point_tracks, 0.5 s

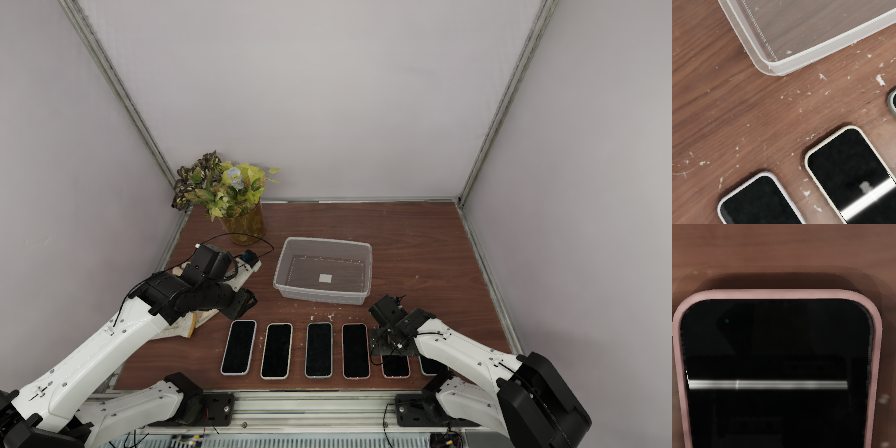R 165 341 824, 5 47 88, 100 -3 -4, 90. L -228 186 743, 29 27 92, 82 43 -38, 44. Camera 871, -2 -66 -75
0: (400.7, 339.5, 0.719)
1: (375.0, 345.2, 0.826)
2: (414.1, 344.5, 0.822)
10: (214.5, 295.3, 0.632)
11: (255.3, 304.0, 0.730)
12: (237.5, 290.8, 0.755)

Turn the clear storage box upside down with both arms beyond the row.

0: (402.9, 309.2, 0.657)
1: (381.1, 321.0, 0.761)
2: (407.8, 320.2, 0.761)
10: (225.9, 280.7, 0.664)
11: (263.3, 290.8, 0.763)
12: (244.5, 281.1, 0.786)
